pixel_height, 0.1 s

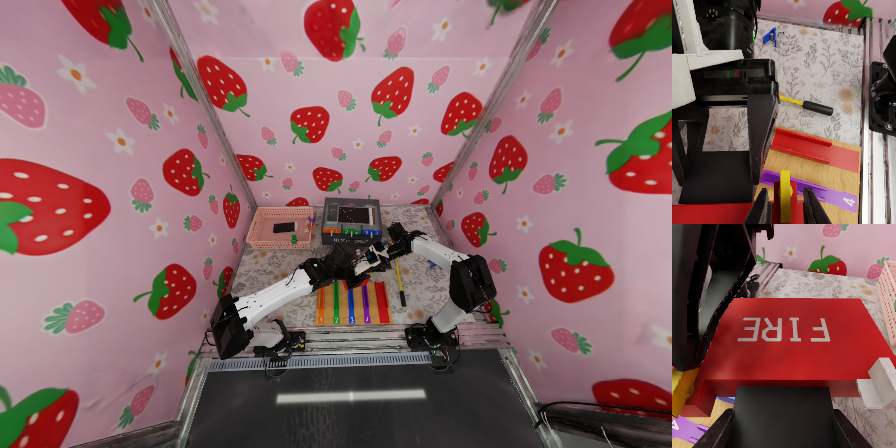R 128 716 370, -90 34 -28, -29 1 96, 60. L 115 670 305, 75 63 21, 27 0 -96, 23. Camera 893, 0 77 63, 100 0 0

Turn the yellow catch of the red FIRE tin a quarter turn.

R366264177500500500459 L368276203498501503499
